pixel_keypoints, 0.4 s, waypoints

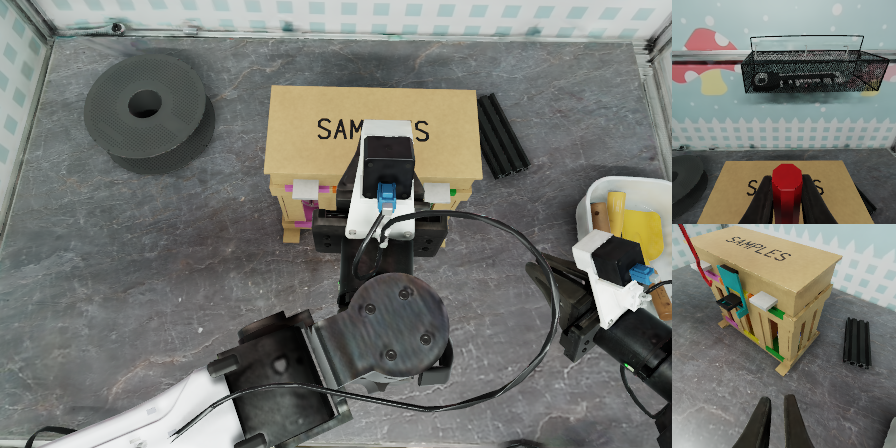R 234 51 534, -54 -55 63, 80 -57 19, 12. L 38 -66 410, 5 -93 37, 100 4 -4, 17. Camera 729, -1 -33 -94

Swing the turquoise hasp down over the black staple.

R804679503695578504713557502 L544578562554391557533389554
